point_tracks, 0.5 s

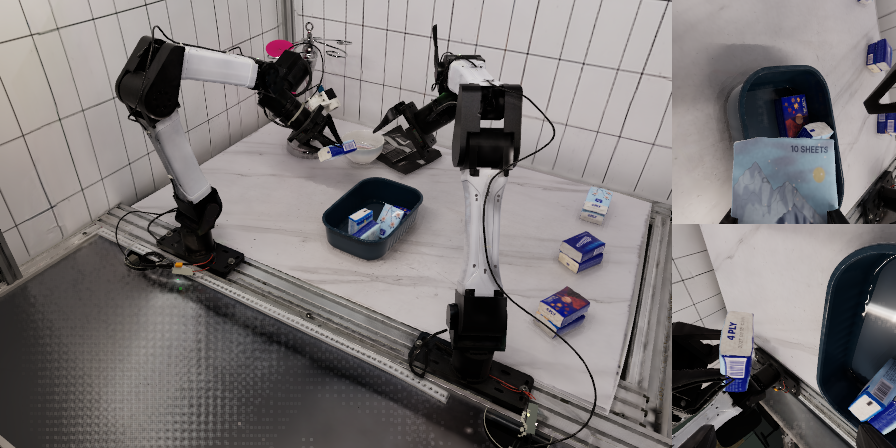R 114 -173 1124, -75 42 51, 53 84 10, 73. L -7 -173 1161, 74 59 32, 52 -21 -83, 41. Camera 718, 1 -80 -59
0: (434.9, 116.0, 1.063)
1: (377.0, 126.7, 1.120)
2: (399.3, 163.1, 1.129)
10: (291.9, 112.4, 1.123)
11: (339.9, 142.9, 1.136)
12: (326.0, 151.8, 1.186)

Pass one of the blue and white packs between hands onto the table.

0: (426.1, 121.4, 1.049)
1: (369.6, 143.4, 1.102)
2: (400.7, 171.7, 1.126)
10: (260.2, 122.0, 1.128)
11: (303.6, 155.4, 1.175)
12: (288.3, 159.1, 1.214)
